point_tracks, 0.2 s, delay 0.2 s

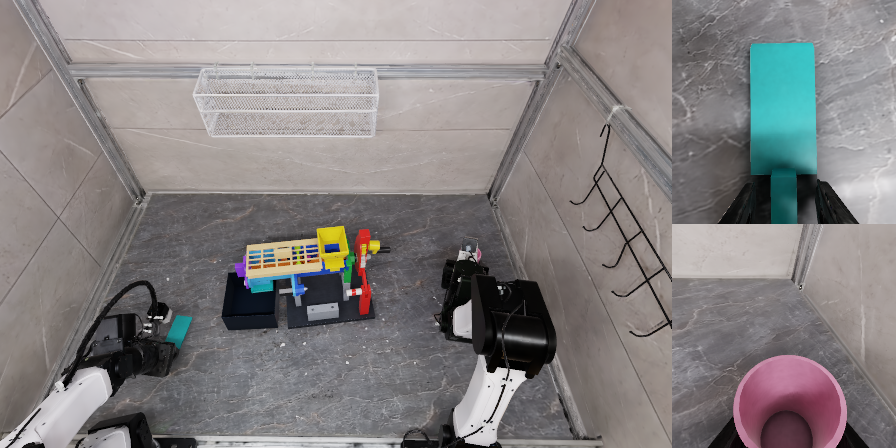R 343 101 960, 41 -45 79, 91 16 -38, 51. L -397 300 865, 7 20 98, 99 11 -9, 40. Camera 873, 0 -65 -76
0: (461.9, 290.3, 0.865)
1: (454.2, 260.1, 0.973)
2: (483.0, 265.7, 0.946)
10: (135.5, 360.9, 0.748)
11: (178.4, 354.3, 0.863)
12: (154.2, 350.8, 0.868)

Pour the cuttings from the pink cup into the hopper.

0: (468.0, 286.9, 0.876)
1: (461.3, 253.9, 0.977)
2: (487.1, 261.5, 0.957)
10: (135.4, 360.8, 0.748)
11: (178.3, 354.2, 0.863)
12: (154.0, 350.7, 0.868)
